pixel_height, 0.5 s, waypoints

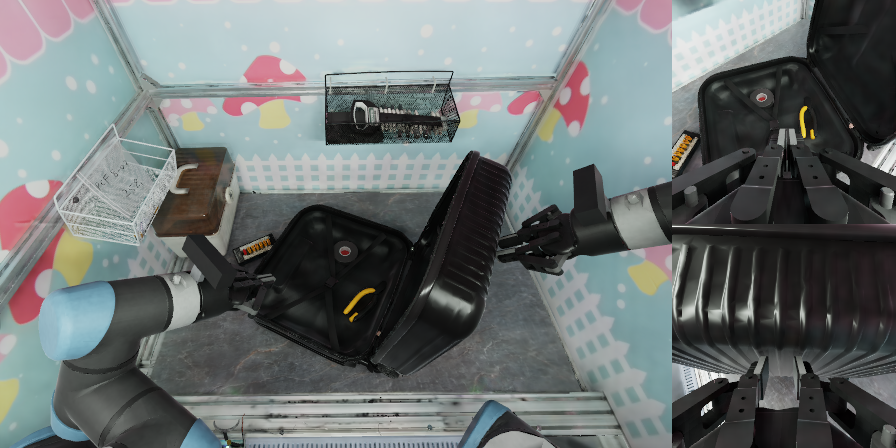R 298 457 311, -59 77 26, 41 1 91, 24. L -134 516 279, 53 67 52, 71 0 -71, 1. Camera 880, 0 78 63, 100 1 0

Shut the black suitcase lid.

R419206462501500500501 L264282363500500500499
